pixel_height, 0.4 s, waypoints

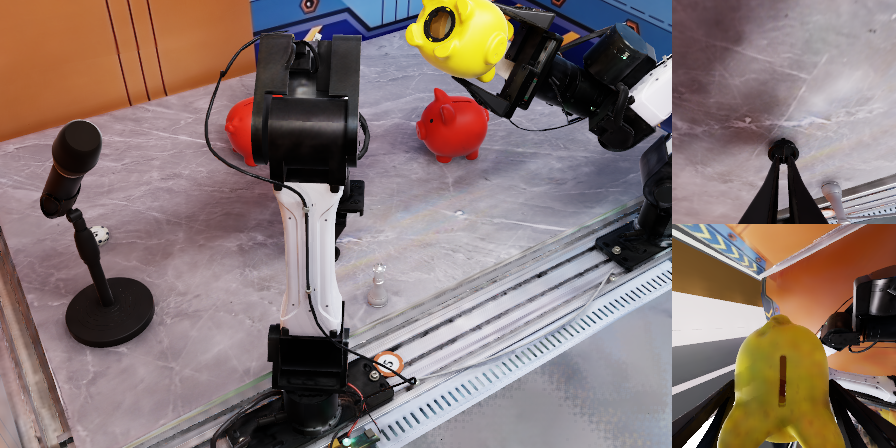R 181 405 804, -87 -48 -12, -41 83 -37, 94. L -14 682 739, 0 100 0, 100 0 -6, 9. Camera 712, 0 66 75, 100 0 0

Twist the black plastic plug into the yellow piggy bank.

R480045308500500500459 L329246022499500500499
